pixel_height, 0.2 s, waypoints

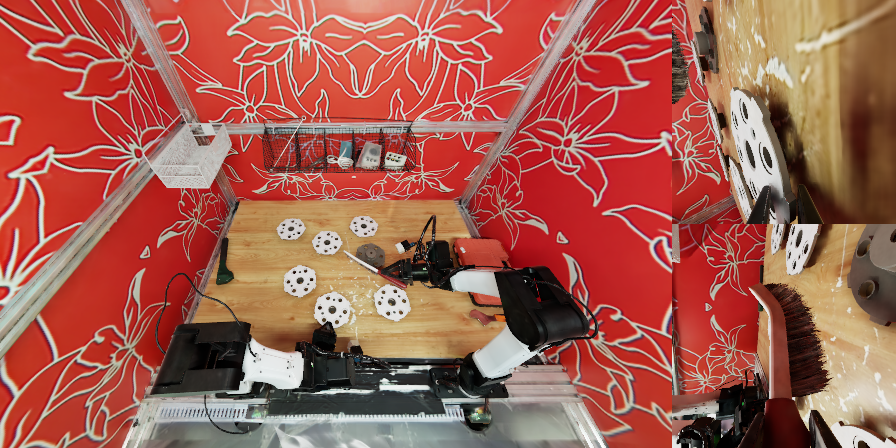R 166 691 361, -94 31 14, 33 93 14, 30. L -30 762 203, 17 57 81, -12 82 -55, 14. Camera 791, -1 76 64, 100 1 0

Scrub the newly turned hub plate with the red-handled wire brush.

R373279131490488512470 L328328029500500500496
